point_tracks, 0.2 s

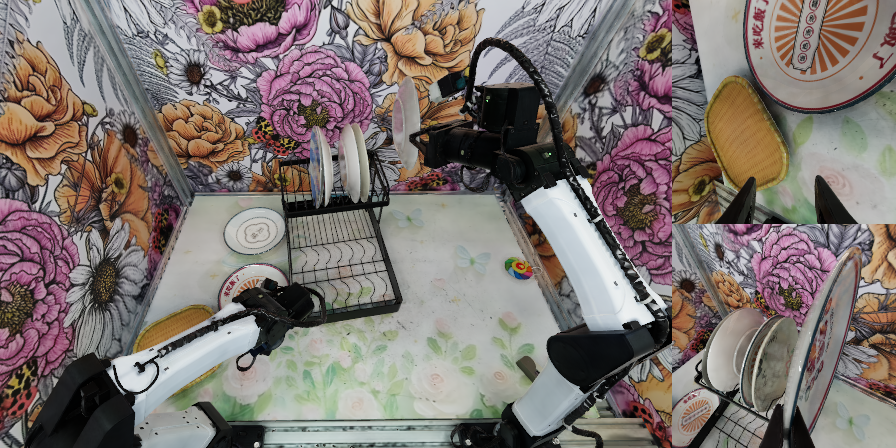R 159 -170 611, -56 -34 76, 82 -35 45, 5. L -212 244 696, -51 28 81, 82 45 36, 42. Camera 794, 0 -65 -76
0: (470.4, 147.7, 0.520)
1: (412.0, 139.6, 0.605)
2: (421.1, 136.7, 0.617)
10: (258.1, 332.6, 0.598)
11: (254.4, 336.7, 0.707)
12: (228.9, 327.6, 0.684)

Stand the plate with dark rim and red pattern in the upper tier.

0: (460.9, 137.5, 0.508)
1: (398.0, 125.4, 0.577)
2: (404.4, 124.0, 0.589)
10: (250.1, 350.1, 0.609)
11: (235.0, 358.3, 0.701)
12: (211.5, 347.0, 0.675)
